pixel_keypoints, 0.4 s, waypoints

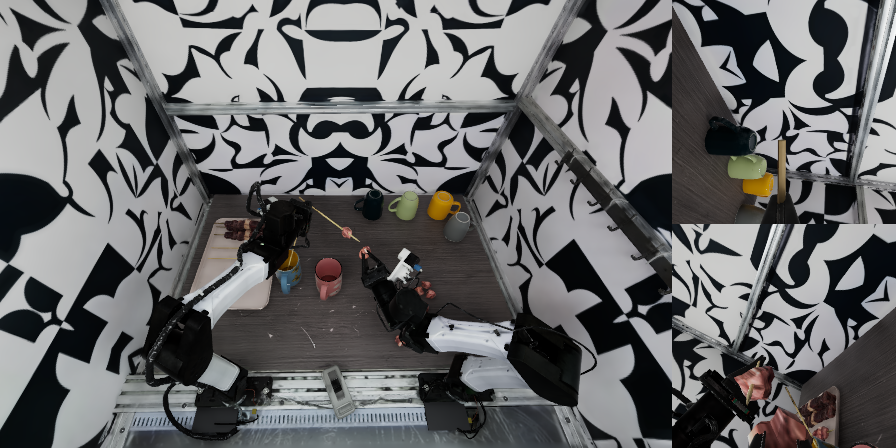R 83 83 768, -37 -80 48, 40 32 85, 17. L -83 -59 849, 31 -56 77, 19 -76 -63, 3. Camera 909, 1 -62 -78

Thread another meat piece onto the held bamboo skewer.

R549603487529538482532541475 L455505500473468503472473497
